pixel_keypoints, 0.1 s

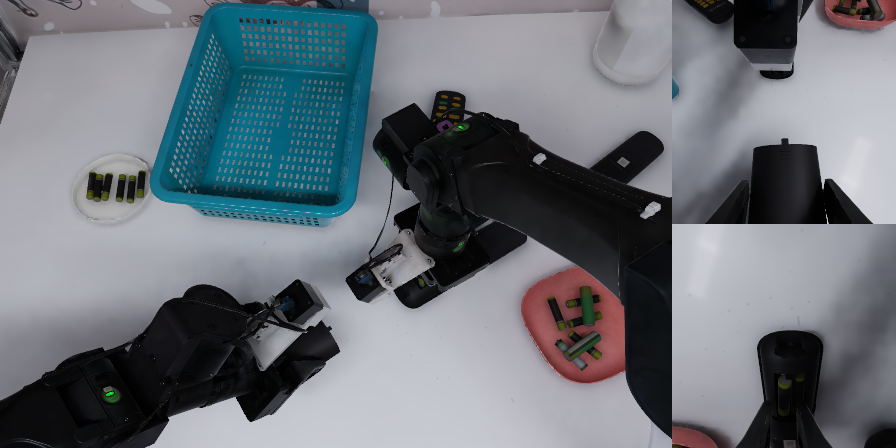R 121 58 733, 4 48 88, -49 -76 44, 16. L -39 139 661, 65 -4 76, 53 73 -42, 50. Camera 724, -3 -47 -88

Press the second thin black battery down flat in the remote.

R606505505600584508589562500 L381719500481720501451649499
